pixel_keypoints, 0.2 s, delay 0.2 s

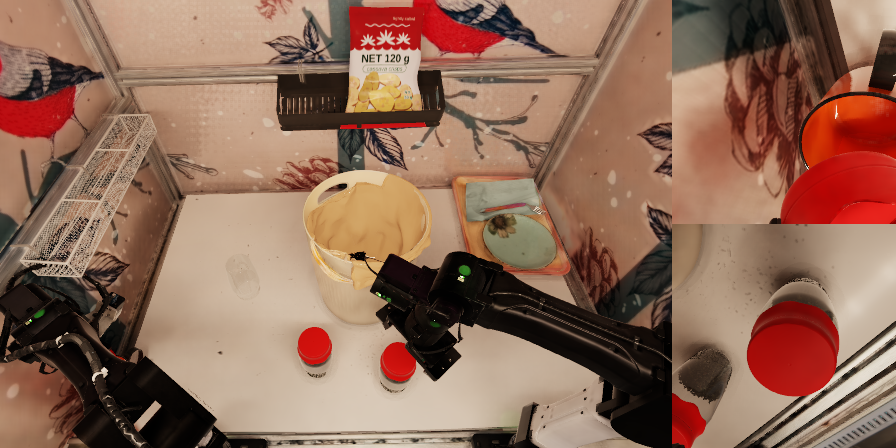R 130 220 679, -11 58 81, 64 67 -39, 93. L -494 260 728, -37 49 79, 86 51 9, 4. Camera 876, -2 -64 -77

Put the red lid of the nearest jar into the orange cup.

R586645522547647521593722512 L246695556260716549252710550
